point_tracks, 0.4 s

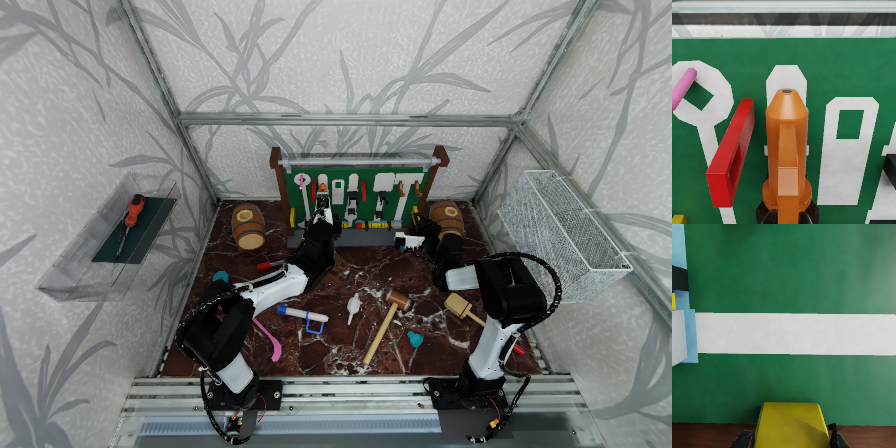R 278 -16 944, -29 -74 60, 1 -63 -77, 36. L -38 -51 820, -4 -76 65, 100 -2 3, 7. Camera 883, 1 -64 -77
0: (434.1, 247.0, 0.872)
1: (414.7, 224.5, 0.966)
2: (418.6, 214.0, 0.923)
10: (323.5, 238.9, 0.742)
11: (327.8, 207.0, 0.820)
12: (318.8, 207.1, 0.819)

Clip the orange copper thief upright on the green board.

0: (433.8, 248.2, 0.874)
1: (415.2, 222.6, 0.954)
2: (416.6, 218.9, 0.939)
10: (322.3, 233.4, 0.755)
11: (325.7, 202.3, 0.833)
12: (318.2, 202.4, 0.832)
